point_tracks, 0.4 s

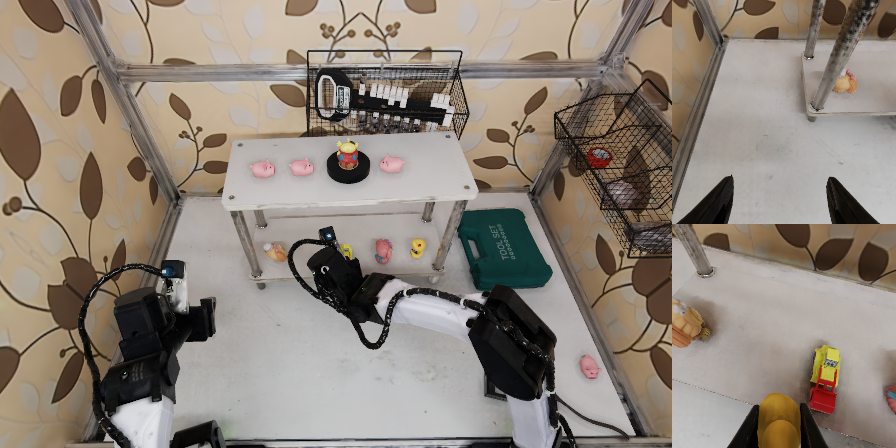R -11 97 900, -20 -24 95, 95 -27 14, 25. L -276 154 746, 0 -24 97, 100 -2 -1, 65. Camera 882, -2 -64 -77
0: (342.4, 285.0, 0.786)
1: (322.1, 268.0, 0.897)
2: (340.4, 262.6, 0.903)
10: (168.1, 335.2, 0.630)
11: (216.1, 302.6, 0.746)
12: (172.8, 303.3, 0.747)

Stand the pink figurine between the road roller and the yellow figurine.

0: (316.9, 269.8, 0.831)
1: (306.4, 253.0, 0.945)
2: (323.4, 251.4, 0.948)
10: (168.1, 335.3, 0.630)
11: (216.3, 302.6, 0.746)
12: (172.9, 303.4, 0.747)
